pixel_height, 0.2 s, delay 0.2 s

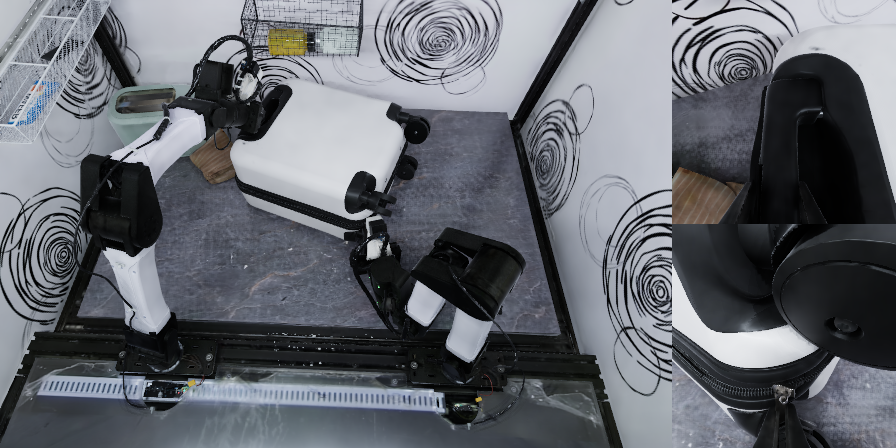R 83 794 449, -22 18 96, 97 -2 23, 6. L -183 693 724, 31 65 70, 92 -1 -40, 29. Camera 894, 1 86 51, 100 -2 0

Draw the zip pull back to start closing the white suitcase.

R363236096499513498495 L256113201500500500494
